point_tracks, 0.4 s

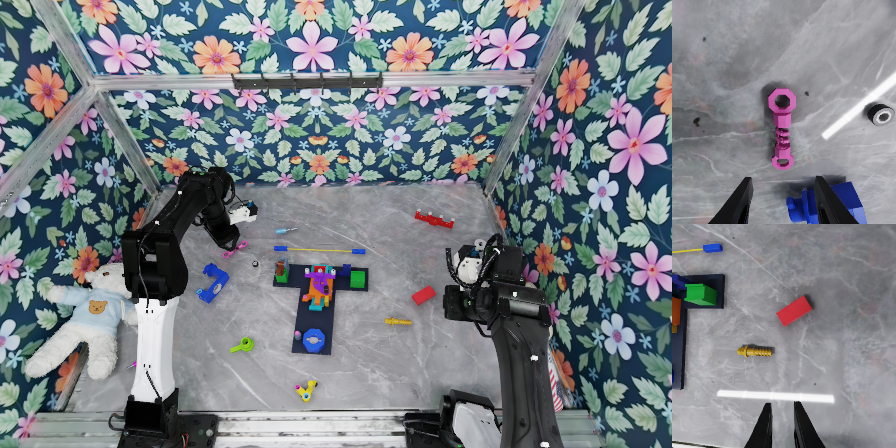R 248 171 758, -17 20 97, 98 12 15, 16. L -316 55 1018, 1 62 78, 65 59 -48, 45. Camera 883, -1 -62 -78
0: (482.3, 304.4, 0.643)
1: (442.8, 302.3, 0.756)
2: (458.2, 303.7, 0.761)
10: (215.5, 216.5, 0.924)
11: (232.8, 249.9, 1.003)
12: (221.6, 236.2, 1.034)

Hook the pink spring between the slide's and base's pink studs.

0: (482.3, 304.4, 0.643)
1: (442.9, 302.4, 0.756)
2: (458.1, 303.7, 0.761)
10: (217.9, 221.0, 0.943)
11: (234.3, 252.4, 1.023)
12: (224.8, 240.8, 1.050)
